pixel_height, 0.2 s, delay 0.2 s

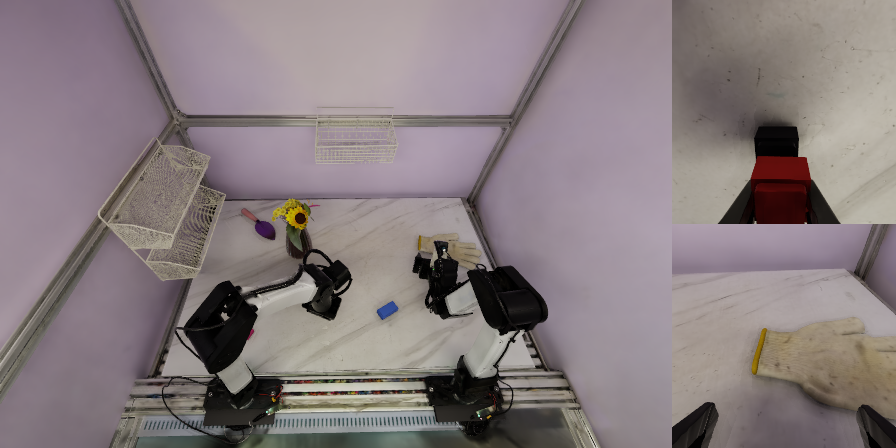R 353 830 536, 18 35 92, 98 -5 -17, 93. L -32 840 341, 4 99 11, 93 1 -38, 31. Camera 890, 1 77 64, 100 -1 0

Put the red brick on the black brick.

L324309046500498500487
